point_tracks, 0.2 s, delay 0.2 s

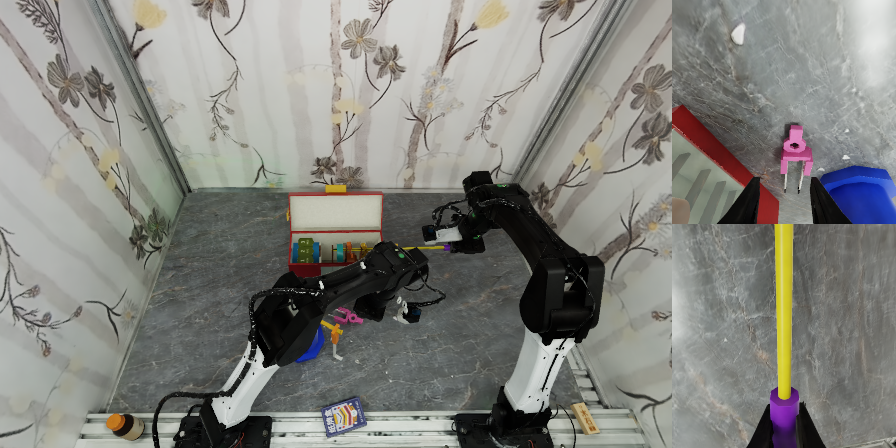R 319 63 931, -13 49 86, -3 -87 49, 15. L 72 213 877, -21 52 83, -34 75 -56, 38. Camera 891, 1 -63 -77
0: (475.1, 225.5, 0.828)
1: (455.1, 253.1, 0.923)
2: (452.5, 241.3, 0.940)
10: (379.2, 290.6, 0.778)
11: (361.1, 318.0, 0.861)
12: (367.7, 297.8, 0.893)

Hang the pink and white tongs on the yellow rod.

0: (475.1, 225.5, 0.828)
1: (454.6, 250.6, 0.926)
2: (453.1, 243.8, 0.937)
10: (383.5, 299.1, 0.790)
11: (358.7, 322.9, 0.871)
12: (365.8, 303.2, 0.904)
